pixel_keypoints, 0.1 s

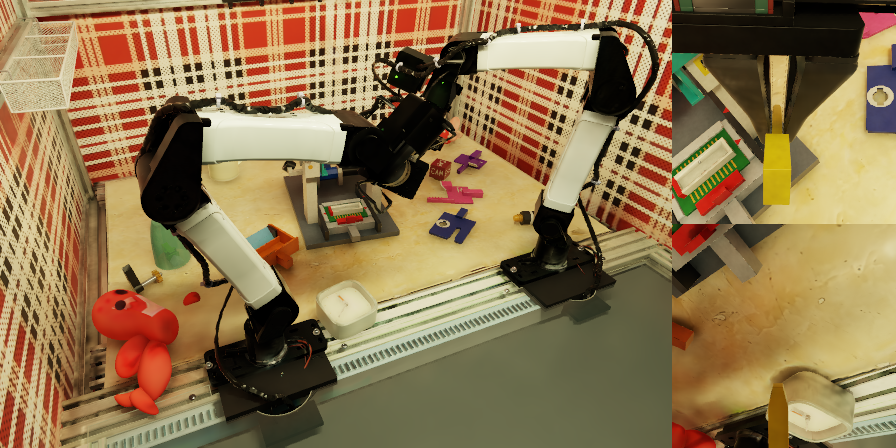R 132 -108 923, -38 85 37, 88 46 -15, 5. L 112 -93 837, 22 -4 98, 87 45 -18, 30. Camera 640, 0 -82 -58

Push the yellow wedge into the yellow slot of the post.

R592337500560417500570423500 L554414499570430501548414498
